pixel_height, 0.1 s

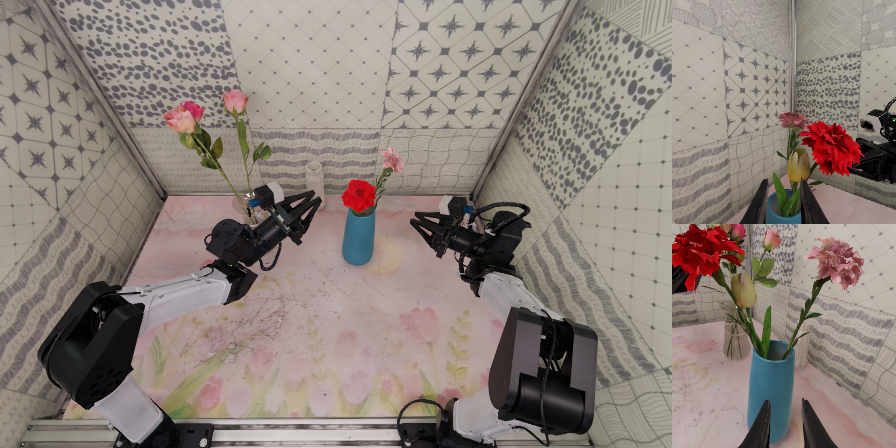R 199 544 459, -81 3 59, 58 -9 81, 23. L -49 465 449, 76 -33 55, 59 0 -81, 23. Camera 800, 0 77 63, 100 -1 0

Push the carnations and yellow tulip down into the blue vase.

R422221267502497500501 L308202336498502500501
